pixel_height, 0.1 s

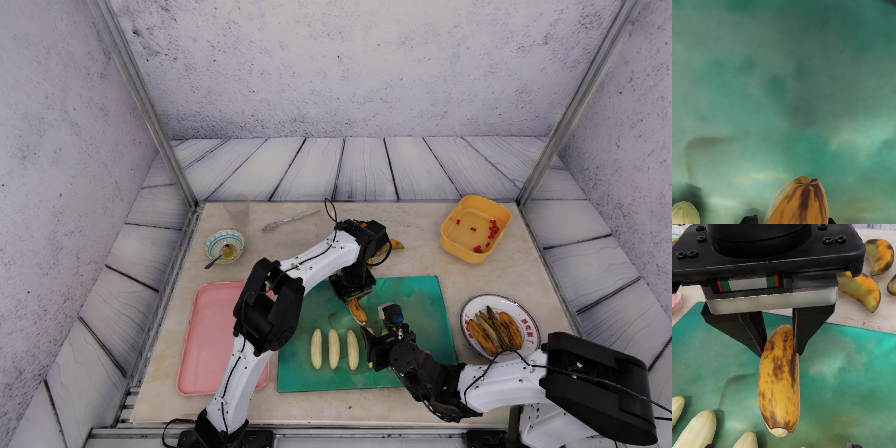R 85 776 365, -43 35 83, 90 11 41, 52. L 33 813 462, -1 100 -2, 90 2 43, 23. Camera 888, -1 75 66, 100 1 0

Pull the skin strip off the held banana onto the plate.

R375327111500500500499 L351297081502500499499
